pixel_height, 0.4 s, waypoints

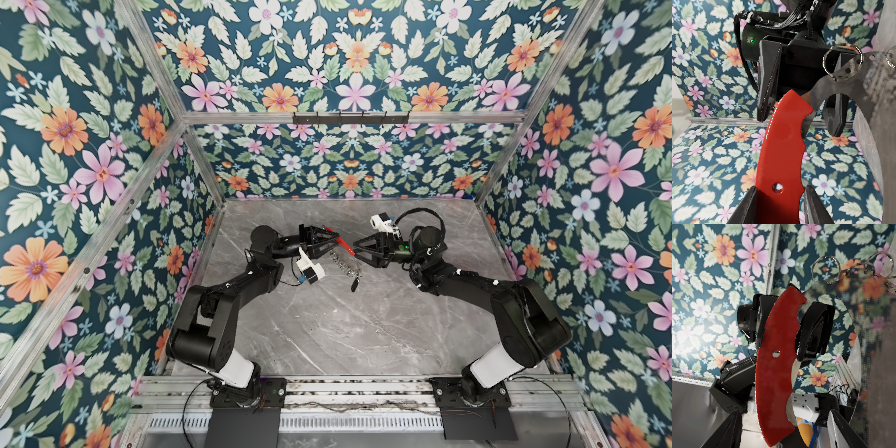R 54 615 415, -100 -7 3, -6 98 17, 52. L -7 605 440, 99 -8 13, 8 100 3, 29. Camera 894, 0 77 63, 100 1 0

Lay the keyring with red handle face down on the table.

R348246286503504503501 L335239289500500500471
